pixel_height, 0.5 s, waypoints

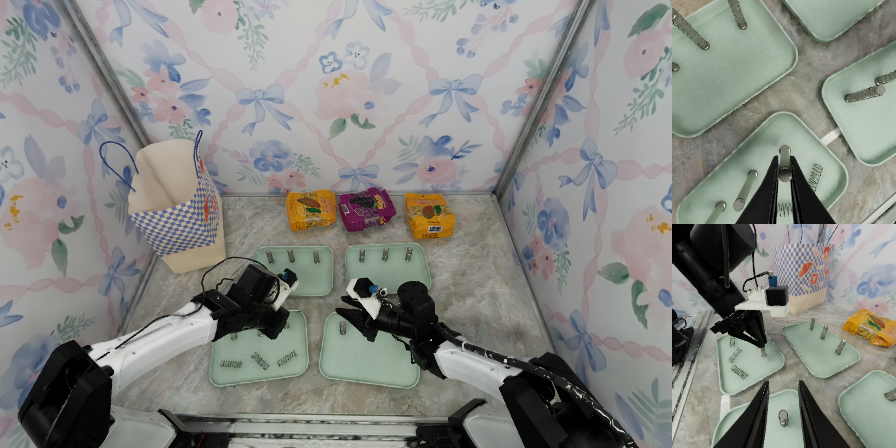R -6 726 363, -88 25 40, 42 2 91, 31. L -160 793 369, 32 88 35, 80 -5 -60, 12. Camera 878, -3 76 64, 100 3 0

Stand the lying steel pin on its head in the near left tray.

R344306152500500500501 L283319073504500504488
